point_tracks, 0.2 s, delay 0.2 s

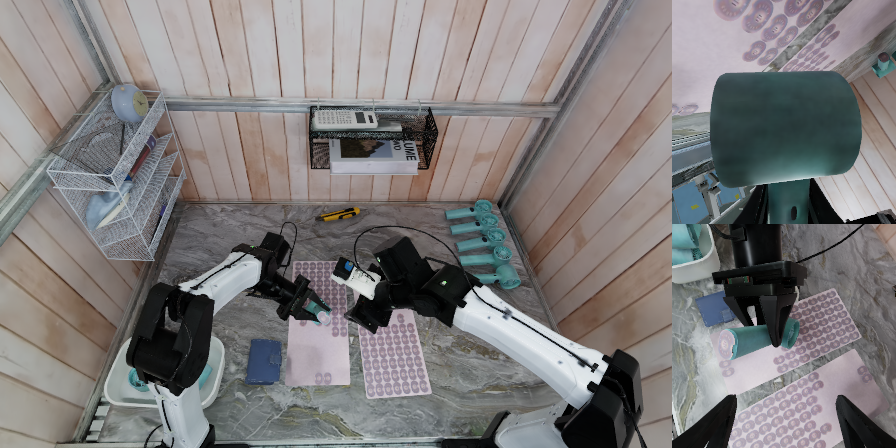R 43 162 754, -57 26 78, 38 -76 53, 80. L -34 210 828, 80 54 28, 52 -84 14, 23. Camera 896, 3 -64 -76
0: (395.0, 293.9, 0.660)
1: (347.5, 320.8, 0.728)
2: (364.0, 280.0, 0.781)
10: (278.5, 288.3, 0.794)
11: (326.2, 305.2, 0.831)
12: (316.5, 321.3, 0.825)

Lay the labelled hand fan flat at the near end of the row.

0: (426.7, 290.6, 0.686)
1: (375.1, 321.1, 0.736)
2: (381.3, 278.3, 0.792)
10: (302.0, 287.8, 0.815)
11: (346.9, 311.5, 0.828)
12: (342.1, 318.2, 0.830)
